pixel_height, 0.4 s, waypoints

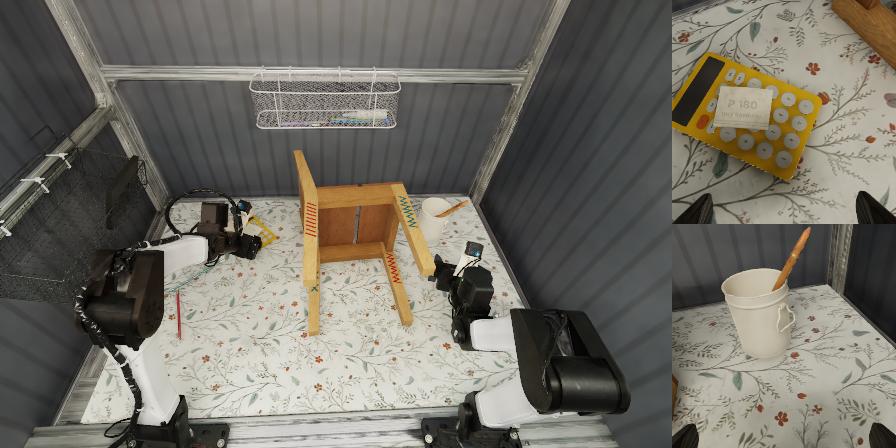R 330 681 505, 17 26 95, 98 7 -19, 93. L -255 724 610, 20 72 67, 94 6 -35, 81. Camera 805, 1 73 68, 100 -2 0

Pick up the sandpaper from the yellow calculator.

L249227055506510498499
